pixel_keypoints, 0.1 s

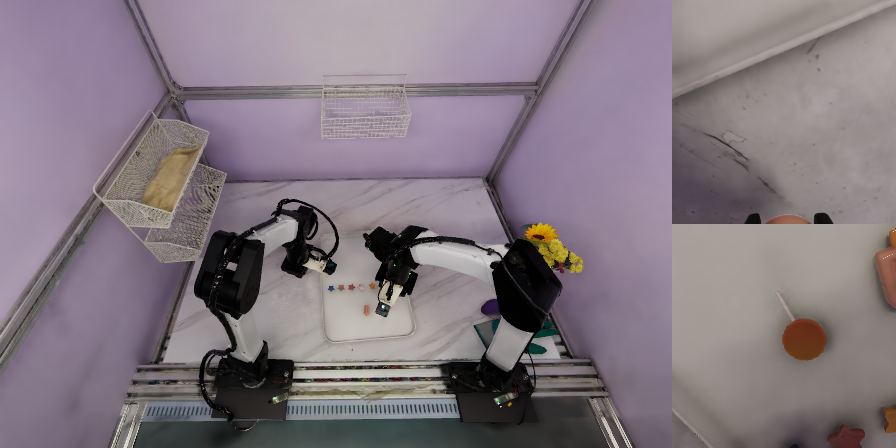R 166 195 855, 2 62 79, -89 -34 29, 29. L -112 150 913, -1 64 77, -30 74 -61, 20. Camera 861, -1 -61 -79

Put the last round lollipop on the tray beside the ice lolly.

R576560503578597499560583506 L464539481466577488469564482
